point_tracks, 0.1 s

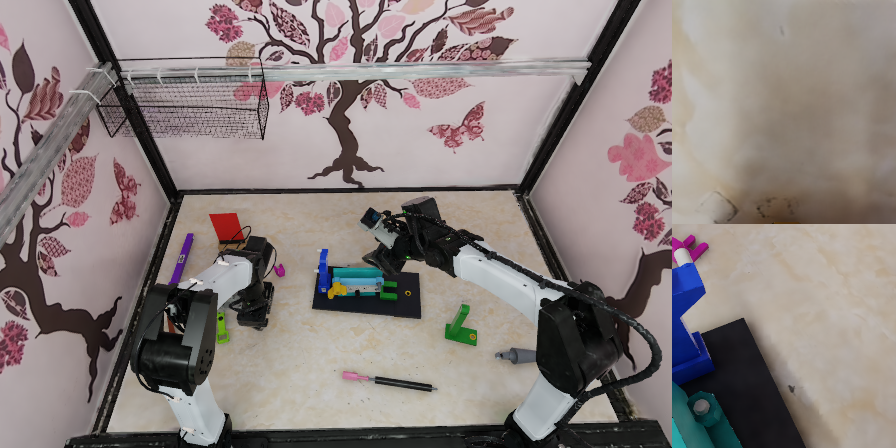R 91 60 897, -60 9 80, 51 -73 46, 60. L -188 233 940, 1 63 78, 8 -78 63, 49. Camera 894, 0 -64 -77
0: (412.0, 247.2, 0.801)
1: (366.2, 261.9, 0.879)
2: (381.6, 236.6, 0.915)
10: (252.5, 293.6, 0.846)
11: (264.0, 304.3, 0.961)
12: (258.4, 329.9, 0.918)

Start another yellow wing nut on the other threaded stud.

0: (412.0, 247.1, 0.801)
1: (366.1, 261.9, 0.879)
2: (381.6, 236.6, 0.916)
10: (252.5, 293.6, 0.846)
11: (262.3, 311.9, 0.948)
12: (260.2, 321.7, 0.931)
